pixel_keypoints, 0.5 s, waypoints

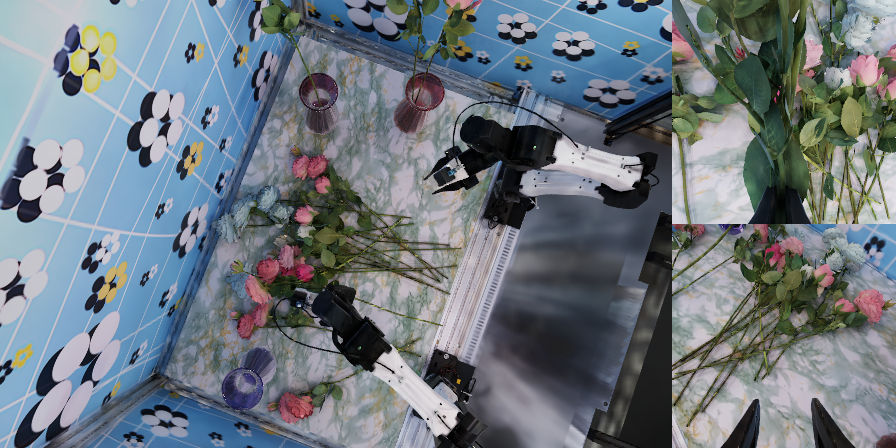R 237 -97 984, -66 41 63, -49 -87 5, 35. L -25 172 1031, -35 -29 89, 30 -93 -18, 5. Camera 1210, 0 -6 -100

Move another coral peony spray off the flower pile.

R640403500603457500590424500 L496672514482626509480634509
